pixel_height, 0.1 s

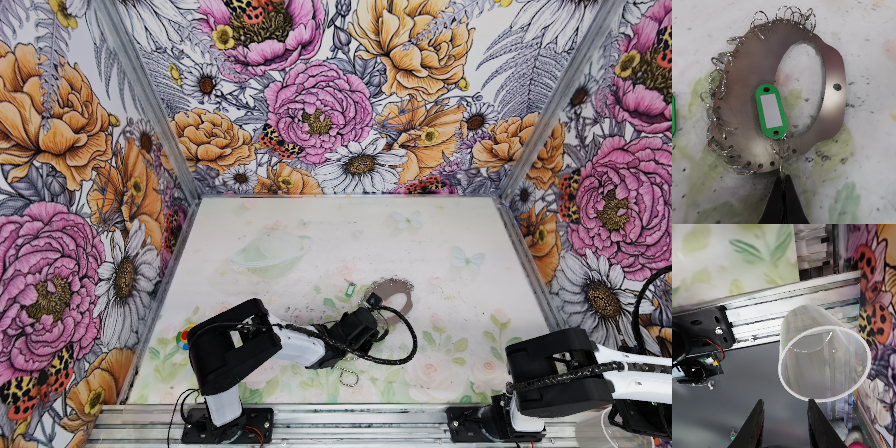R 548 721 120, 2 100 1, 98 -2 -18, 31. L 87 863 372, 47 68 57, 77 0 -64, 2. Camera 886, 0 76 65, 100 0 0

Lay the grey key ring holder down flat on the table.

R614423142500501503501 L368326019500500500512
